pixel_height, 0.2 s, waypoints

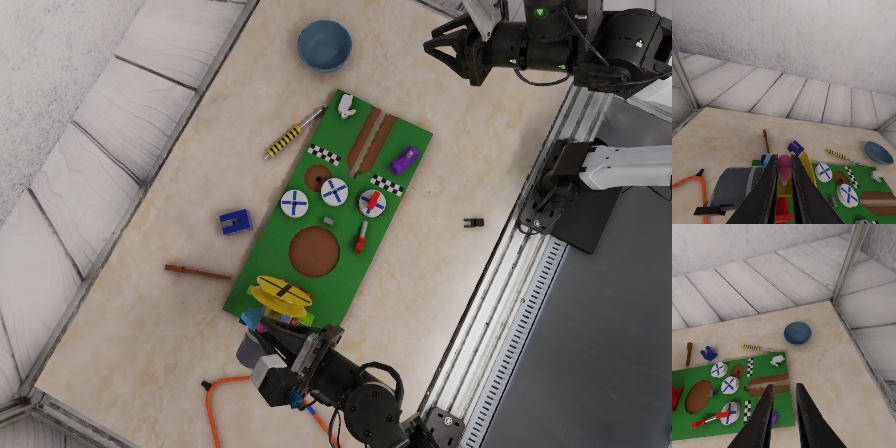R 151 564 351, -74 55 39, 55 16 82, 24. L -92 560 -70, -83 21 51, 47 -21 86, 12. Camera 845, 0 99 13, 100 0 0

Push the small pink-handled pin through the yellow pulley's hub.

R436041281500500500499 L267329282505498503488
